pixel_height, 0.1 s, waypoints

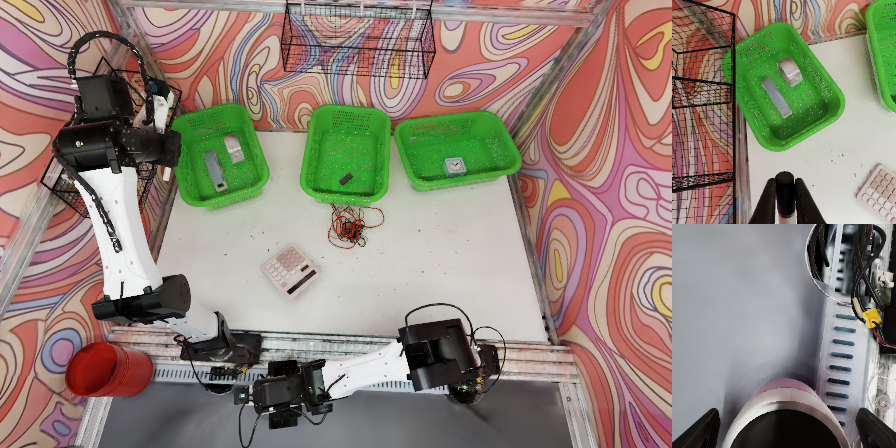R -143 930 18, -50 87 -5, -10 0 99, 90. L -340 564 476, -3 76 65, 98 15 -14, 11. Camera 963, 1 89 46, 100 -1 0

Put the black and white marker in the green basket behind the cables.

R276395026500499499501 L169145400500500500489
